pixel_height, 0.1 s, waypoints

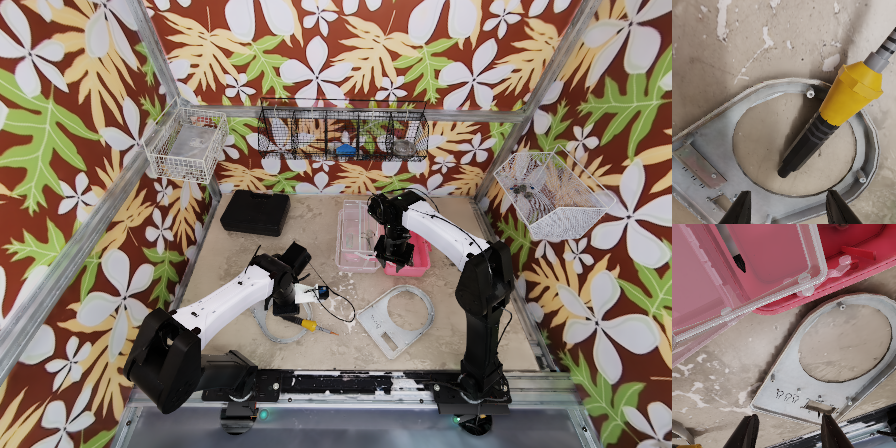R 177 721 427, 3 99 -11, 90 -7 -43, 35. L -121 770 324, 6 99 9, 8 8 -99, 45. Camera 865, 1 77 63, 100 -1 0

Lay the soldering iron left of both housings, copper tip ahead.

R370297089499554485499 L299315081491553504501
